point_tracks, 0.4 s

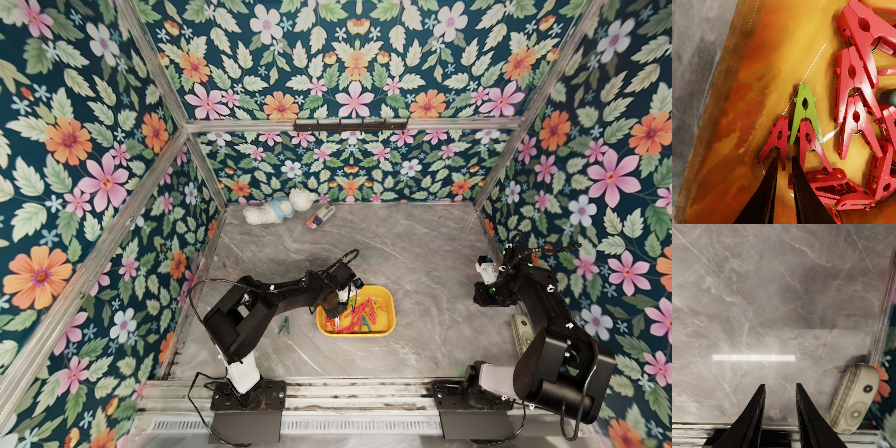R 449 234 832, 0 47 88, 100 -1 0, 31. L -5 275 913, 13 44 89, 49 75 -45, 14. Camera 904, -1 -63 -77
0: (502.8, 290.1, 0.726)
1: (473.4, 300.0, 0.832)
2: (490.0, 299.9, 0.832)
10: (329.1, 298.3, 0.806)
11: (336.9, 309.9, 0.905)
12: (332.0, 300.9, 0.920)

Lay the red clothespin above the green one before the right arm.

0: (502.8, 290.2, 0.726)
1: (473.5, 300.0, 0.832)
2: (489.8, 299.9, 0.832)
10: (329.4, 298.1, 0.814)
11: (335.7, 308.3, 0.916)
12: (332.9, 303.1, 0.925)
